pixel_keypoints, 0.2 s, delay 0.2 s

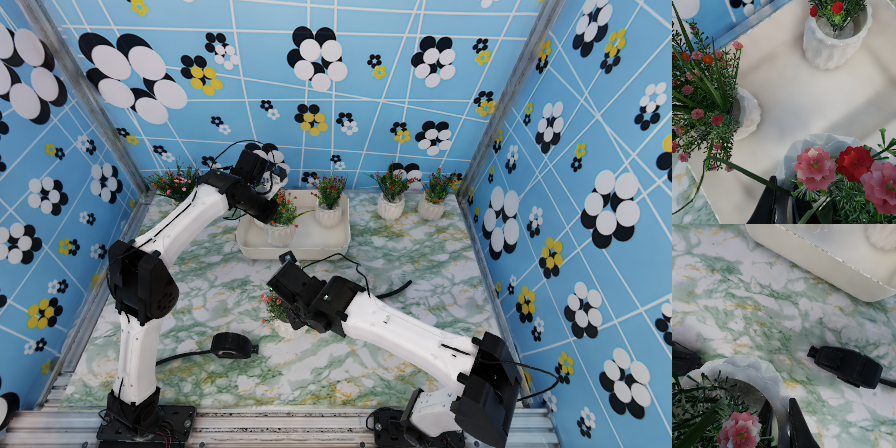R -74 177 746, -24 15 96, 87 -41 28, 12. L -185 -33 924, 22 20 95, 82 49 -29, 13. Camera 873, 3 -62 -78

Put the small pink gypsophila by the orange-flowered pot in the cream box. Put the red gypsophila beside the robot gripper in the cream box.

R486546588474552578481547573 L419469558440481557434476551
